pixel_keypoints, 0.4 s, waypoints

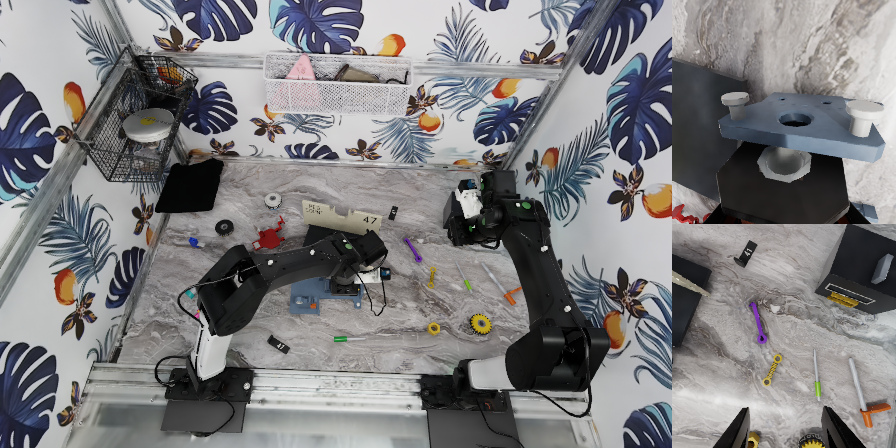R 307 24 860, -8 16 98, 99 -11 10, 49. L 22 150 950, 1 32 95, 0 95 -32, 52. Camera 936, 2 -56 -83

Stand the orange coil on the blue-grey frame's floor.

R648503499609517499639512499 L508574512507602512507572507
